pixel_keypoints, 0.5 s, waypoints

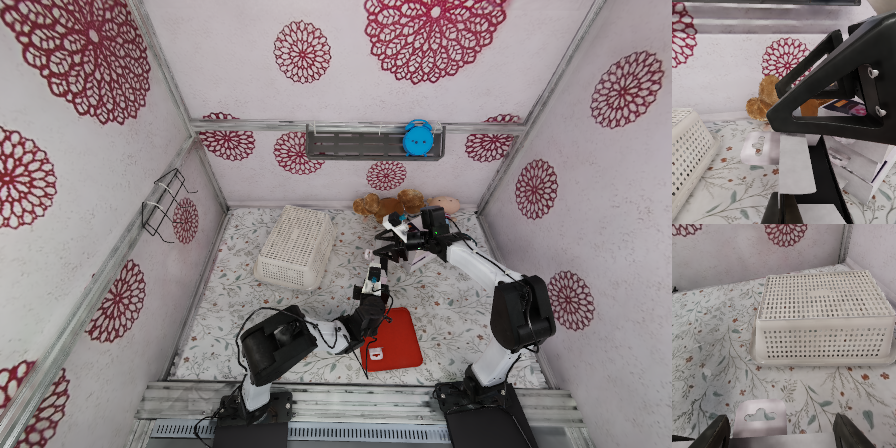R 136 65 880, -91 12 39, 21 -69 70, 62. L 115 147 857, 18 -72 67, 98 14 -11, 2. Camera 937, 0 -65 -76

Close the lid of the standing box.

R573510449537541482540515472 L533629488543576489529573492
